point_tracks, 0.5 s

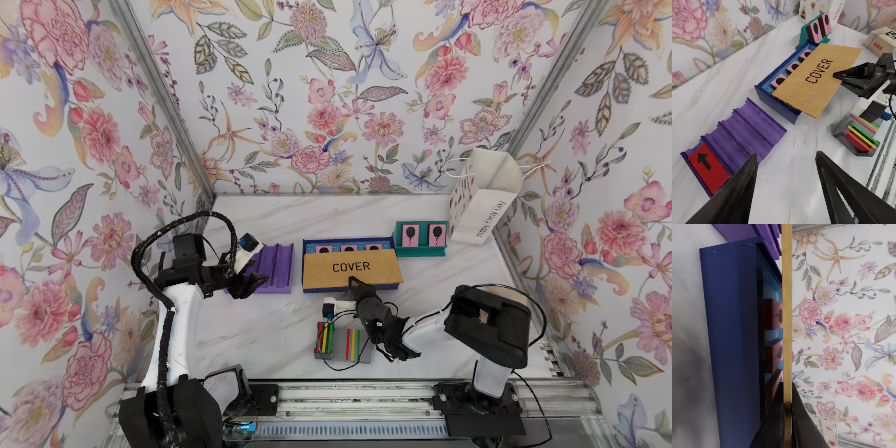R 48 167 860, -33 -56 76, -4 -80 -60, 6. L -204 123 769, 57 0 82, 68 56 -48, 62. Camera 881, 0 -64 -77
0: (369.5, 313.6, 0.768)
1: (352.5, 284.1, 0.868)
2: (352.4, 278.1, 0.852)
10: (216.3, 277.7, 0.671)
11: (266.7, 281.3, 0.750)
12: (249.5, 261.3, 0.789)

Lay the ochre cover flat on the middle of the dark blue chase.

0: (368.3, 313.8, 0.772)
1: (351.9, 283.5, 0.869)
2: (352.0, 278.9, 0.857)
10: (216.4, 277.8, 0.671)
11: (266.8, 281.4, 0.750)
12: (249.5, 261.3, 0.789)
